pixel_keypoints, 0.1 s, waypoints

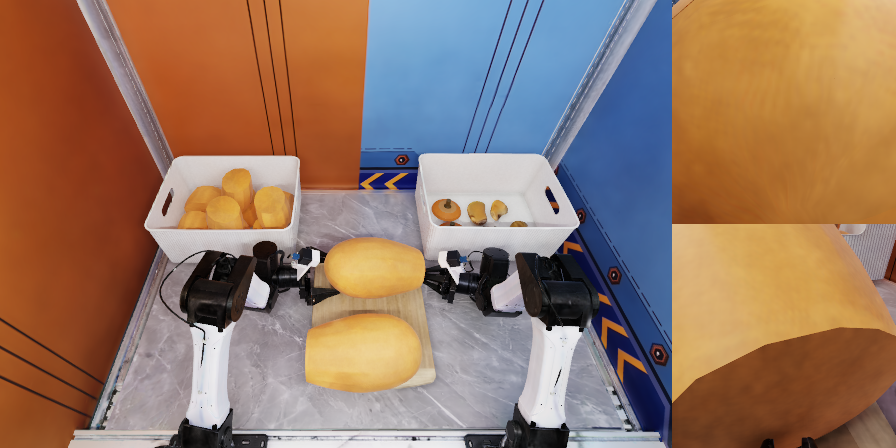R 226 136 976, -95 -13 29, 29 -75 60, 14. L -6 131 950, 100 -2 9, 7 82 -57, 93. Camera 873, -1 -65 -76

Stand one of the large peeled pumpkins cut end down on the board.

R630588498581584497583572493 L455568484503600480502537471
